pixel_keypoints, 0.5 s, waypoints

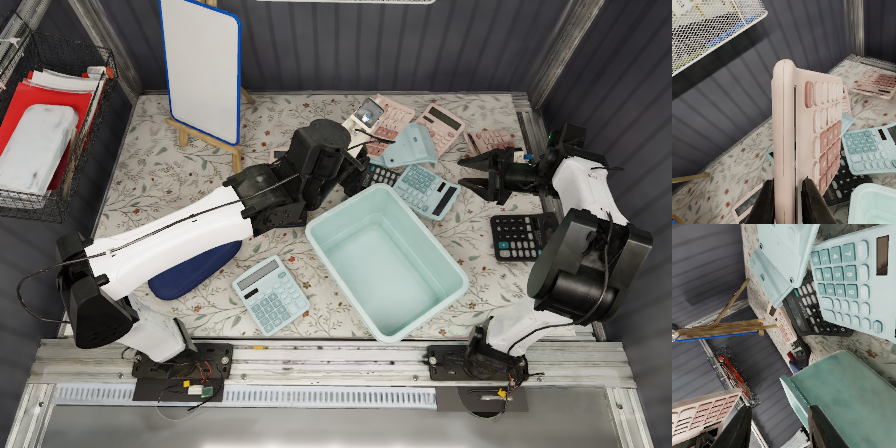R 270 -109 833, -79 -17 59, 18 85 49, 36. L 30 -156 693, 40 -60 69, 78 62 10, 16. Camera 870, 0 -46 -89

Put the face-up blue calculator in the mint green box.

R687483577631456588636479588 L503451435525423475514423488
